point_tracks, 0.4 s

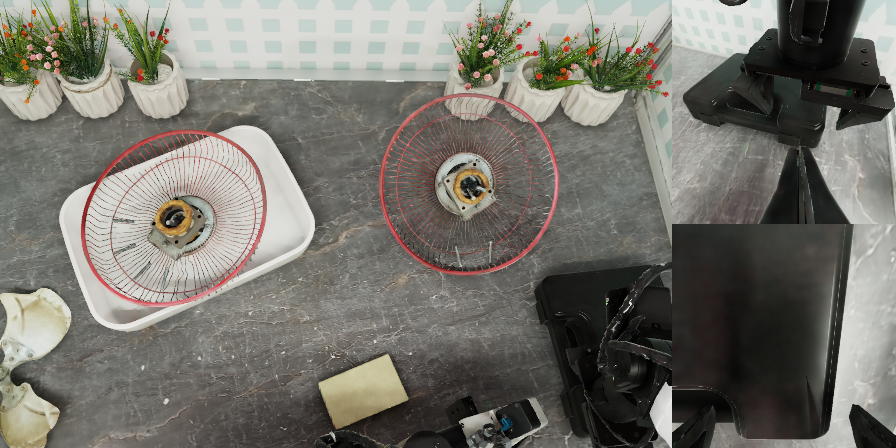R 336 238 791, 11 41 90, 11 90 -43, 92. L 237 235 730, 93 -25 28, 35 85 -40, 0. Camera 867, 2 -43 -90
0: (625.4, 393.0, 0.682)
1: (584.0, 365.1, 0.814)
2: (609.2, 454.0, 0.767)
10: (446.4, 456.4, 0.697)
11: (538.6, 429.2, 0.726)
12: (530.6, 412.8, 0.734)

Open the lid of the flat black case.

0: (623.4, 394.4, 0.685)
1: (586.4, 380.5, 0.809)
2: (602.9, 439.9, 0.777)
